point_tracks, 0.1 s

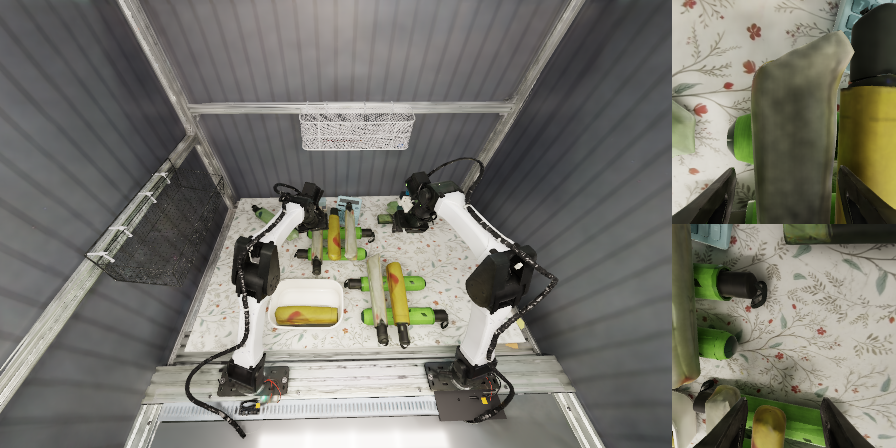R 238 23 788, -18 44 88, 98 3 18, 51. L -80 14 900, 15 30 94, 98 -14 -12, 68. Camera 795, -1 -63 -77
0: (418.3, 214.4, 0.683)
1: (392.3, 230.0, 0.782)
2: (410.3, 230.6, 0.795)
10: (308.7, 217.9, 0.787)
11: (327.0, 226.0, 0.895)
12: (306.3, 228.9, 0.905)

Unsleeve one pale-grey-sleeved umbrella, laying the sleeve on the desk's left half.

0: (418.4, 214.2, 0.683)
1: (392.2, 229.8, 0.782)
2: (410.4, 230.4, 0.795)
10: (310.1, 218.9, 0.798)
11: (328.0, 226.5, 0.906)
12: (307.7, 229.2, 0.917)
